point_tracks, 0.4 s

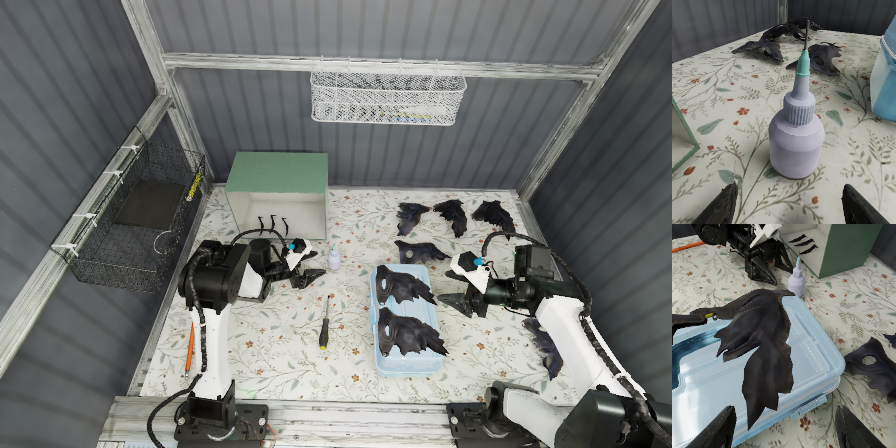R 263 148 776, -76 1 64, 45 -71 54, 63. L -57 117 983, 90 -14 42, 39 70 -59, 65. Camera 877, 1 -62 -78
0: (502.5, 292.5, 0.698)
1: (442.5, 301.0, 0.753)
2: (451.6, 272.5, 0.798)
10: (278.1, 271.0, 0.932)
11: (322.0, 274.3, 0.958)
12: (312.0, 252.4, 1.008)

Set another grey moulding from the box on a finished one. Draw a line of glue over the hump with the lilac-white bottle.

0: (501.1, 295.5, 0.701)
1: (441.3, 304.6, 0.752)
2: (449.8, 277.2, 0.800)
10: (279.0, 270.2, 0.935)
11: (322.9, 274.6, 0.956)
12: (314.1, 251.8, 1.005)
